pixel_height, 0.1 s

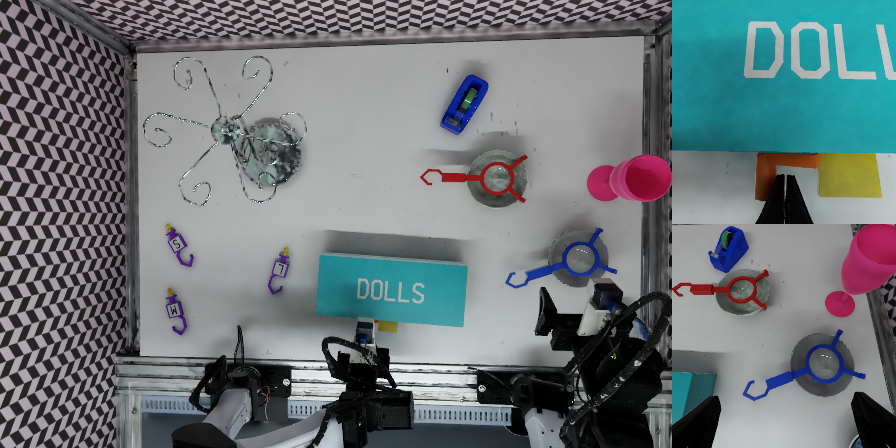R 323 855 -140, 0 72 70, 100 0 0, 93. L -34 1007 -246, 6 76 65, 100 -2 -7, 0. Camera 1071, -10 99 -2, 100 10 0

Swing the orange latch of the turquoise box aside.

R574295216500500500501 L359329057498500502501
